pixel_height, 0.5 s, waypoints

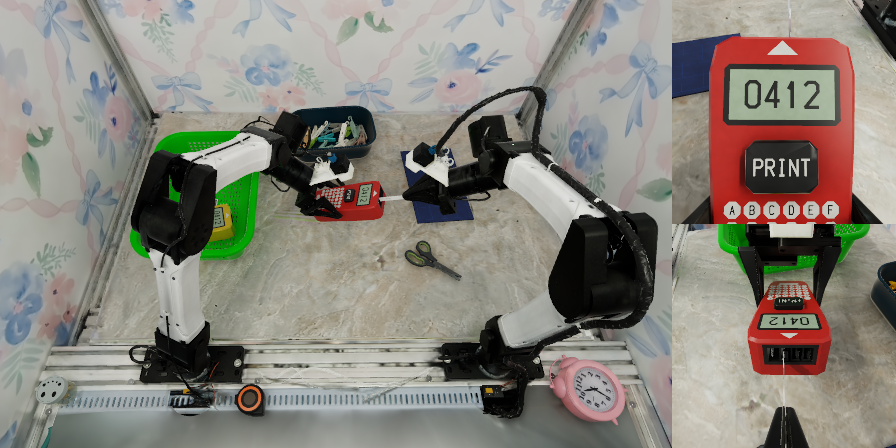R 163 648 483, -81 58 12, 15 1 99, 0. L 16 711 511, 79 60 -15, -17 -2 -98, 71. Camera 842, 1 84 53, 100 -1 0

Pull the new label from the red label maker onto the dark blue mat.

R437181170522505494500 L338201129500499502489
